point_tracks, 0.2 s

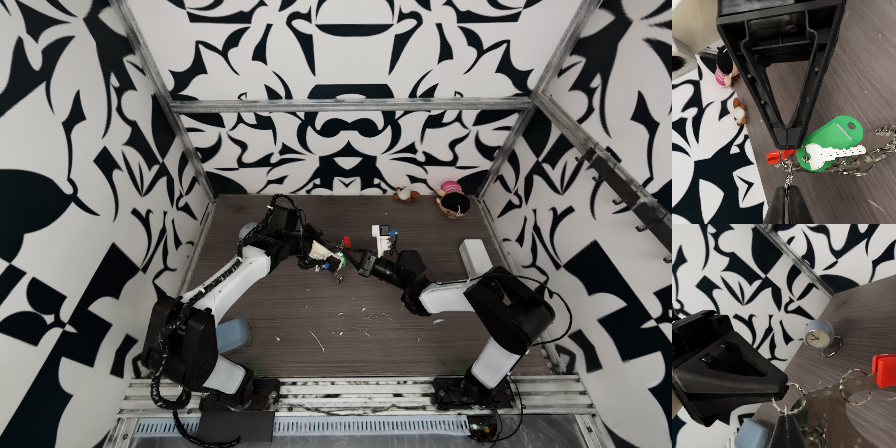R 33 80 811, -87 -39 30, 31 3 95, 1. L -14 62 813, 73 7 68, -34 90 27, 1. Camera 885, 1 -62 -78
0: (386.3, 270.2, 0.776)
1: (346.5, 252.2, 0.801)
2: (348.4, 251.7, 0.821)
10: (296.7, 244.6, 0.731)
11: (330.0, 248.9, 0.815)
12: (332.5, 242.3, 0.810)

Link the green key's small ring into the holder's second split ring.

0: (385.8, 269.2, 0.775)
1: (345.8, 251.5, 0.801)
2: (347.7, 251.1, 0.820)
10: (296.8, 244.8, 0.732)
11: (330.2, 249.0, 0.816)
12: (332.6, 242.8, 0.810)
